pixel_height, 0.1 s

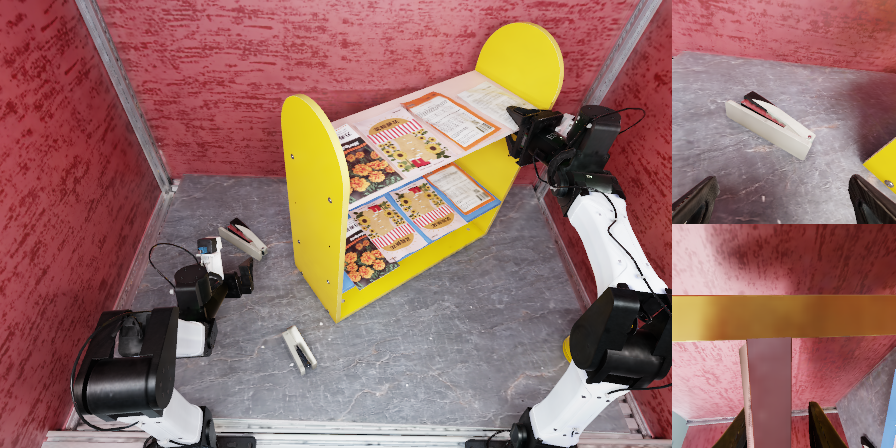R 368 473 678, -35 11 93, 5 99 -10, 34. L -236 778 524, 14 32 94, 98 -15 -9, 88. Camera 871, 1 77 64, 100 -2 0

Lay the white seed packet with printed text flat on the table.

R521130393495499500496 L230263094
